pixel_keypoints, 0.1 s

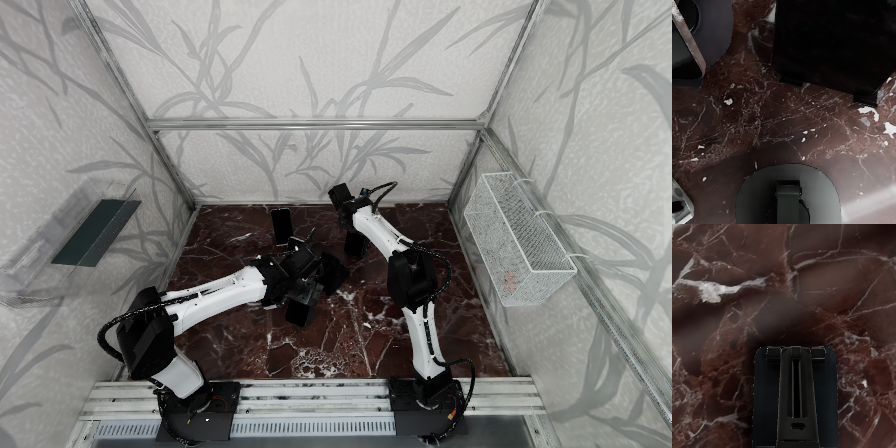R 81 3 973, 24 12 96, 91 32 -26, 71. L -102 200 837, 14 31 94, 93 30 -24, 93. Camera 890, 0 -64 -76

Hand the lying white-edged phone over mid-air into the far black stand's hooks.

R518494504514496502534506506 L457588499487605496452584501
